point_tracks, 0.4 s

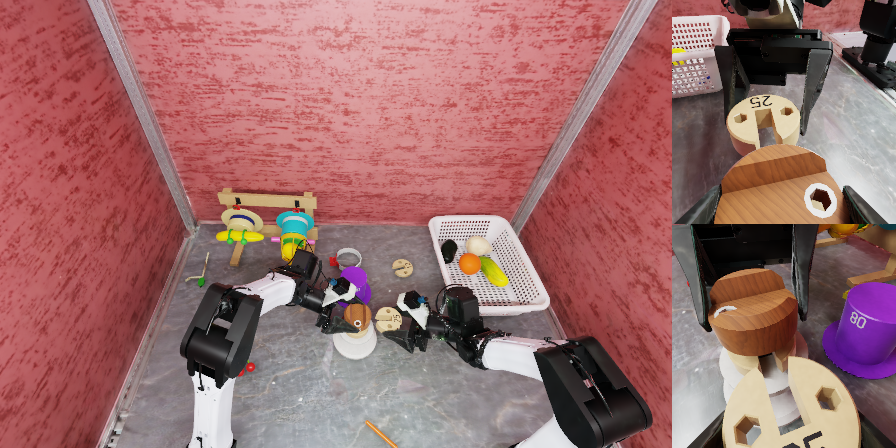R 143 249 853, -87 2 49, 36 -65 67, 66. L 51 231 844, 92 38 5, -24 69 -69, 68. Camera 888, 2 -69 -72
0: (440.7, 328.5, 0.794)
1: (387.9, 337.0, 0.824)
2: (396.3, 308.5, 0.882)
10: (312.1, 298.4, 0.838)
11: (352.7, 331.9, 0.814)
12: (359.8, 301.3, 0.874)

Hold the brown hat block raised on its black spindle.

0: (440.7, 328.5, 0.794)
1: (388.5, 334.8, 0.829)
2: (395.8, 310.5, 0.877)
10: (311.5, 295.5, 0.824)
11: (353.3, 328.3, 0.802)
12: (359.9, 298.9, 0.859)
